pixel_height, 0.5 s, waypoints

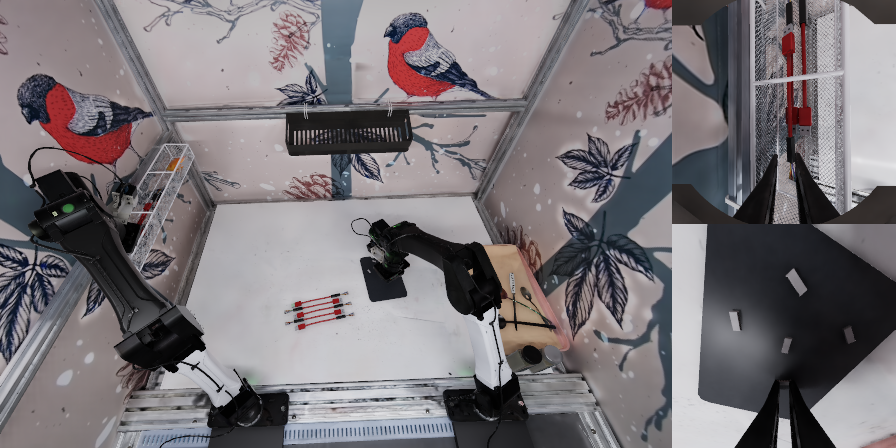R 171 875 473, 2 100 -3, 84 0 55, 12. L -510 538 396, -37 84 41, 92 40 1, 19. Camera 891, -1 77 64, 100 1 0

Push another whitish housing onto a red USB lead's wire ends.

R389278026503499502488 L127236386499499518501
